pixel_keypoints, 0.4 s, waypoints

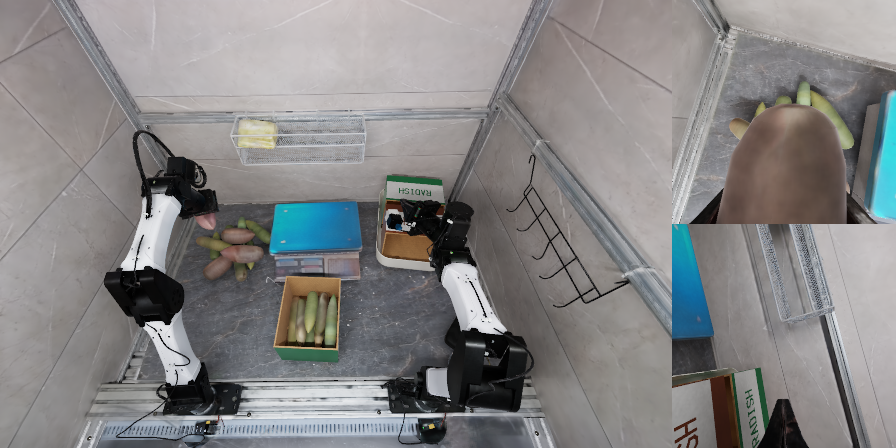R 197 -63 796, -47 -61 64, 22 -79 -58, 0. L -419 -49 892, -11 15 98, 96 -24 14, 61. Camera 913, -2 -63 -78

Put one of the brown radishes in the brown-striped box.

R599515509568481508572467494 L354459483375468483363473490
